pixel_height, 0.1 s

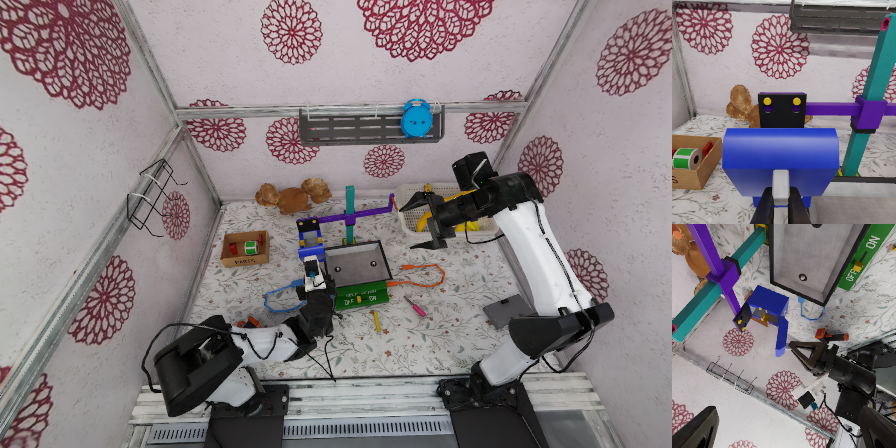R 175 532 432, -70 69 18, 22 44 -87, 90. L -76 674 418, -16 1 99, 99 -4 16, 10. Camera 881, -1 77 64, 100 2 0

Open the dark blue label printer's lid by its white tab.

R411228349500500500501 L313265206500500501541
